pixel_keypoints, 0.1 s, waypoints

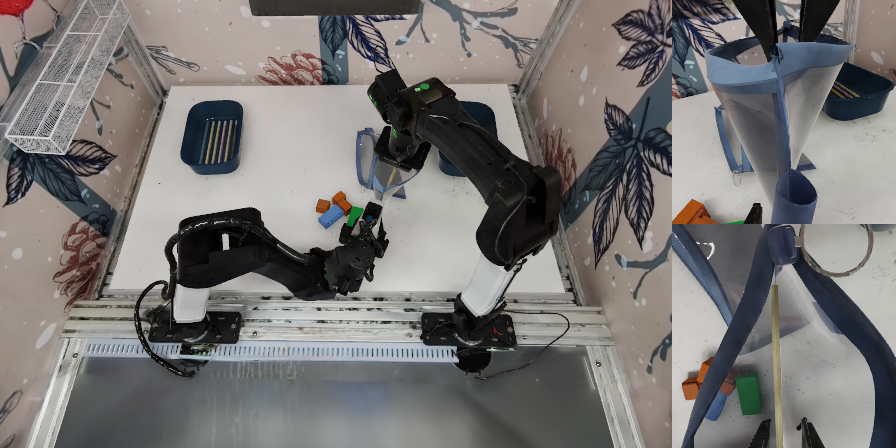R 139 -134 848, 6 24 97, 91 39 -15, 15. L 89 -25 858, 36 -76 54, 93 36 -11, 14. Camera 882, -2 -47 -88

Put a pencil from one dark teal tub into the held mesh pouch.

R584322439562361448580371451 L521546499543485501535481499
